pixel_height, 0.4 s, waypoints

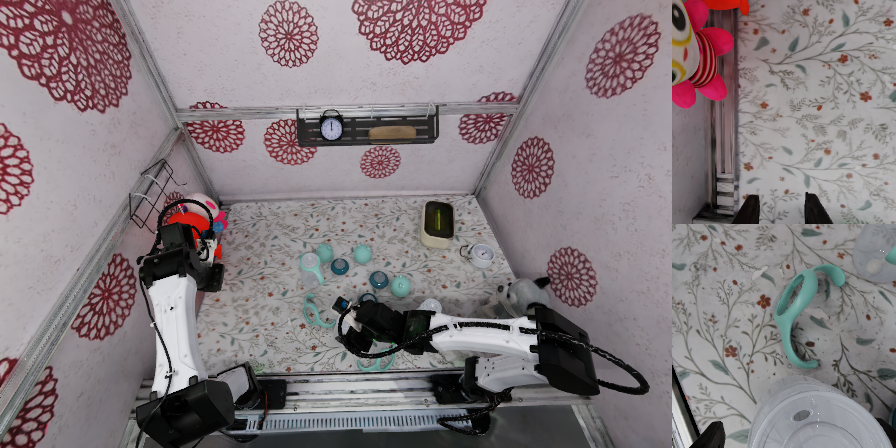R 16 783 284, -61 72 33, 47 0 88, 80. L -349 656 362, -16 91 39, 99 16 3, 28. Camera 895, -1 76 64, 100 2 0

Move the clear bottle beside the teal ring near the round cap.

R346326103501501500460 L210280240500500500501
